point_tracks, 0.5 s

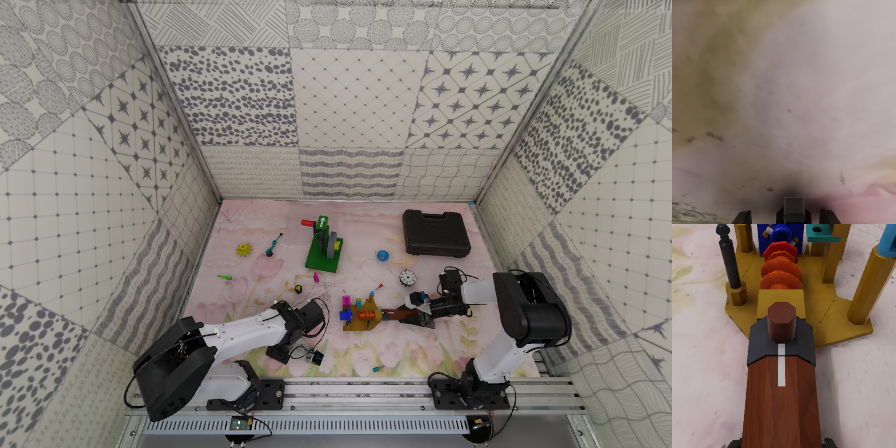R 217 295 882, -88 31 37, -1 -77 64, 32. L -161 369 818, -24 54 81, -37 72 -59, 34. Camera 888, 2 -64 -77
0: (440.4, 307.3, 0.838)
1: (404.2, 322.8, 0.865)
2: (401.6, 307.0, 0.898)
10: (285.9, 338.5, 0.722)
11: (278.0, 355.7, 0.802)
12: (286.7, 337.9, 0.834)

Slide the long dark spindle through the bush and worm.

0: (440.5, 307.3, 0.838)
1: (403.4, 317.8, 0.875)
2: (402.4, 311.7, 0.888)
10: (284.7, 339.4, 0.725)
11: (276.9, 356.7, 0.805)
12: (285.4, 339.4, 0.837)
